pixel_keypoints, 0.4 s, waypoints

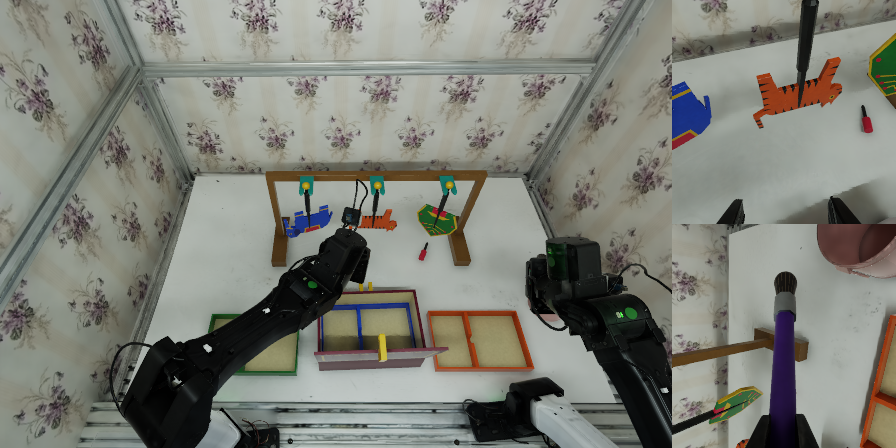R 401 101 739, 20 -13 97, 7 99 12, 15. L 34 52 817, 27 -31 91, 95 24 -20, 46. Camera 891, 0 -61 -79

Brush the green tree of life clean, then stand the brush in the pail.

R737586480707559488706574484 L474585481508556481477542485
